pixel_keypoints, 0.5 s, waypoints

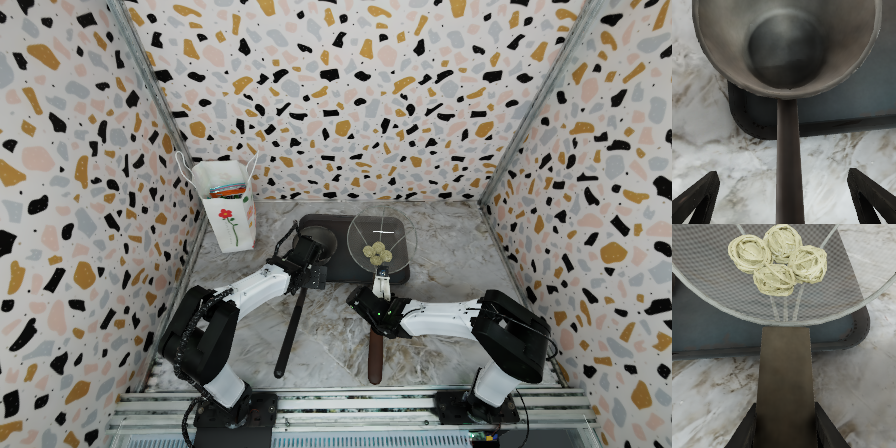R 129 214 908, 8 -16 98, 99 9 -7, 37. L -94 160 922, 5 17 98, 99 10 -6, 92. Camera 901, 2 -64 -77

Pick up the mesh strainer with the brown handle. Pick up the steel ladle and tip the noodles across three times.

R544630500538603499545604501 L465583524491585520452580520
